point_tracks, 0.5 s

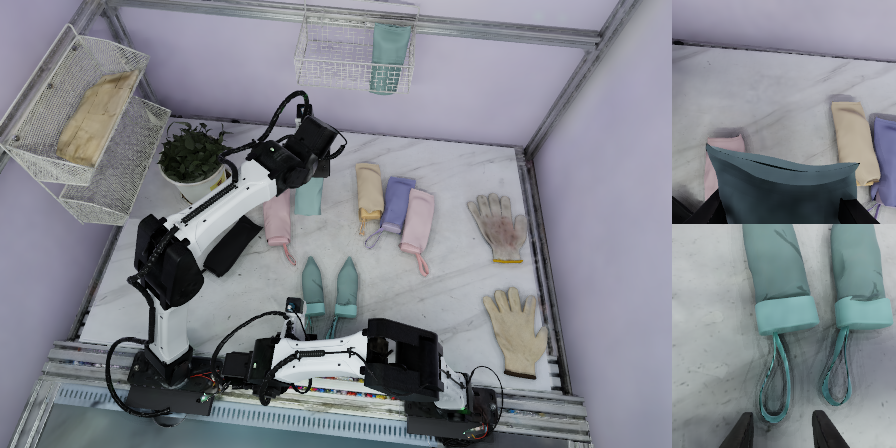R -71 258 926, 19 -9 98, 98 3 -19, 35. L -62 -153 943, 4 -28 96, 100 3 -4, 54. Camera 991, 3 -48 -87
0: (288.0, 361.4, 0.809)
1: (292.4, 338.3, 0.931)
2: (316.0, 340.2, 0.921)
10: (302.5, 164.1, 0.828)
11: (325.2, 157.1, 0.942)
12: (292.8, 156.3, 0.945)

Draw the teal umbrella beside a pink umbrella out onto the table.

0: (295.8, 358.2, 0.732)
1: (299.3, 332.8, 0.855)
2: (325.4, 335.2, 0.845)
10: (298.9, 157.1, 0.778)
11: (326.1, 126.5, 0.862)
12: (296.7, 123.0, 0.867)
